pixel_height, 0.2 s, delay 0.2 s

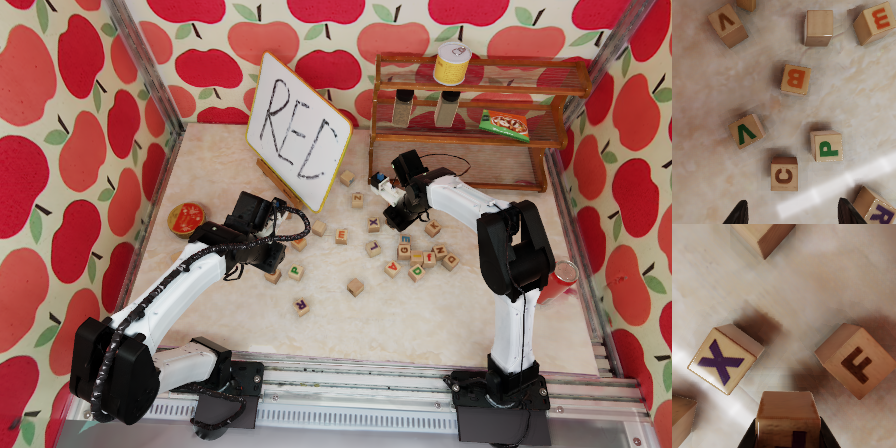R 143 910 543, -21 95 22, 74 1 67, 30. L -158 827 411, 17 91 38, 89 2 -45, 48. Camera 955, -1 86 51, 100 1 0

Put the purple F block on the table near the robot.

R403229082505501502487 L271264070494502502499
